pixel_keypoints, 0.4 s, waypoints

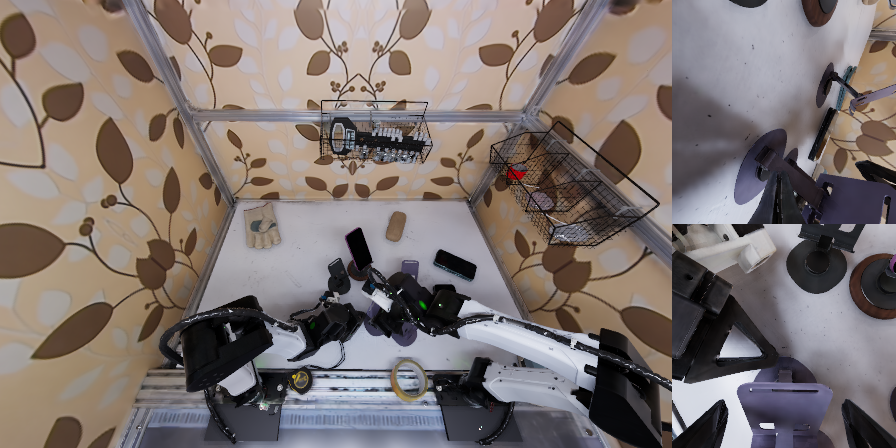R 126 258 699, -44 32 84, 55 -64 53, 80. L 84 290 744, 71 0 71, 41 -82 -41, 0. Camera 802, 0 -64 -77

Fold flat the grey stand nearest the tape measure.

R569629506534652506549610505 L500654501527634502524640502
